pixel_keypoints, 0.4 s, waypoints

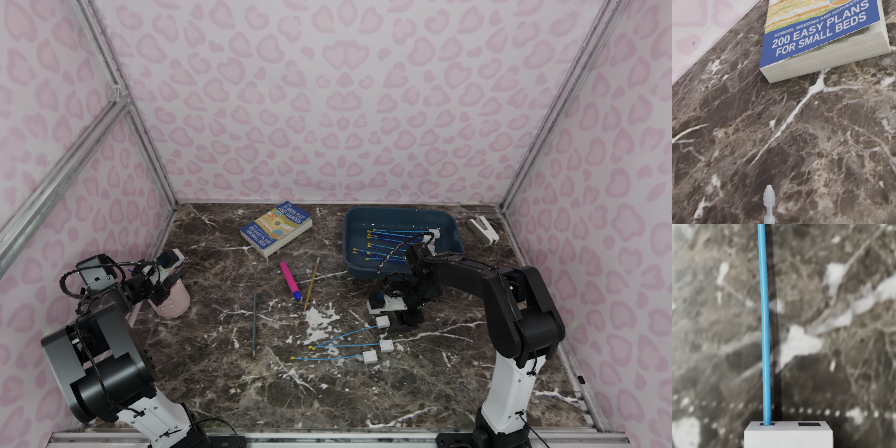R 137 255 942, -54 65 54, -23 -72 65, 55. L -397 113 895, 45 -29 84, 66 75 -9, 25. Camera 890, 3 -66 -75

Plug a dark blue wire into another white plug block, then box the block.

R581606499553650516549634486 L301598499347571501342561498
